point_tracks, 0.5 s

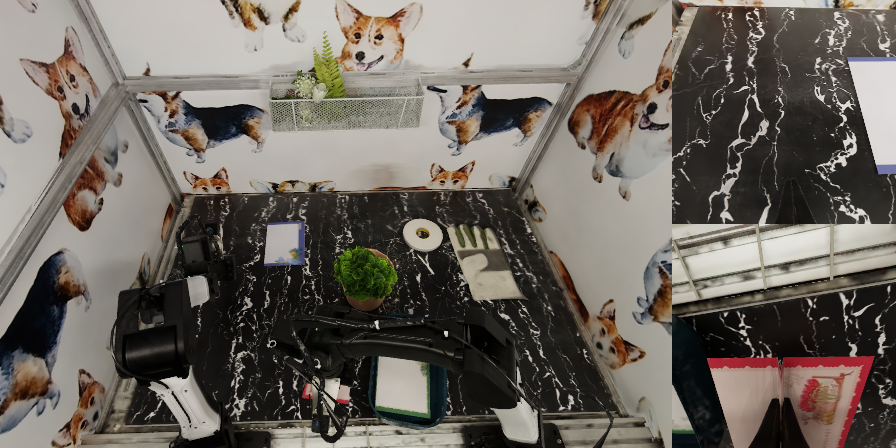R -12 331 770, 2 64 77, -99 -9 10, 2. L -311 101 1001, -2 -15 99, 100 -4 1, 0. Camera 894, -1 -64 -77
0: (328.2, 358.9, 0.678)
1: (335.7, 379.7, 0.769)
2: (325.3, 378.3, 0.771)
10: (209.9, 272.8, 0.883)
11: (227.7, 260.4, 1.002)
12: (220.5, 260.7, 1.001)

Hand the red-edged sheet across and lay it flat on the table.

0: (331.8, 356.0, 0.664)
1: (337.3, 377.3, 0.755)
2: (327.9, 375.9, 0.757)
10: (209.9, 272.9, 0.883)
11: (227.7, 260.4, 1.001)
12: (220.5, 260.7, 1.001)
